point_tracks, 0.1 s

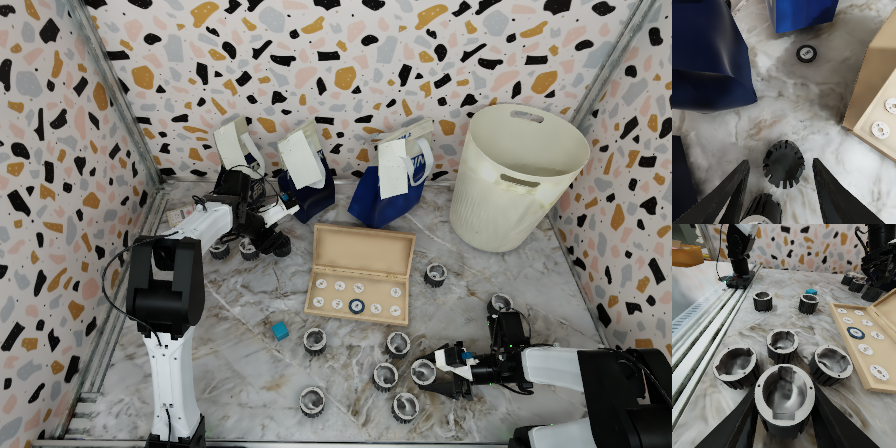R 179 305 813, -94 18 29, 2 -82 57, 50. L -143 26 1007, 49 23 84, 51 70 -49, 65. Camera 868, 2 -63 -78
0: (485.6, 369.0, 0.778)
1: (425.8, 391.7, 0.793)
2: (422.1, 356.2, 0.833)
10: (247.3, 223.3, 0.906)
11: (287.1, 246.5, 0.986)
12: (272.3, 222.6, 1.028)

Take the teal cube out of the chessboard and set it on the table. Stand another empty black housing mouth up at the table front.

0: (484.1, 369.5, 0.786)
1: (424.8, 388.7, 0.805)
2: (421.8, 360.8, 0.838)
10: (248.8, 227.3, 0.922)
11: (288.1, 250.8, 0.999)
12: (273.3, 227.5, 1.044)
